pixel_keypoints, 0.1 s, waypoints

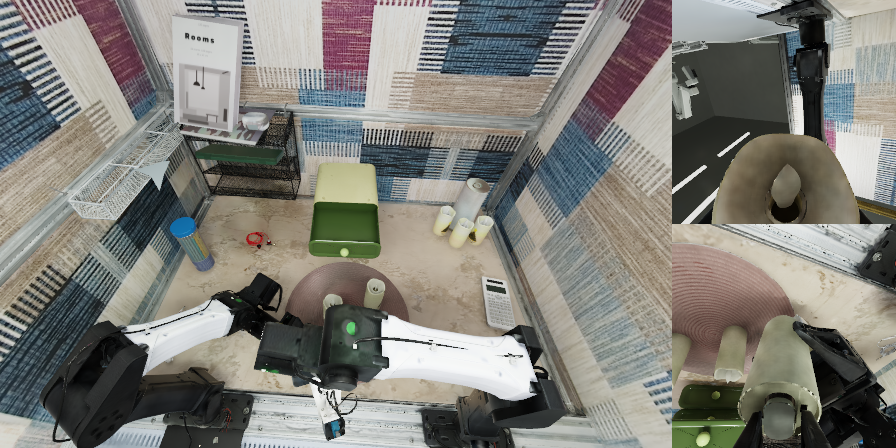R -43 251 539, -21 39 90, -95 13 -28, 25. L -60 287 616, 87 42 -26, 50 -72 48, 52. Camera 817, 1 -66 -75

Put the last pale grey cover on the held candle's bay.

R493699478489691481469699482 L429653500476686484468706516
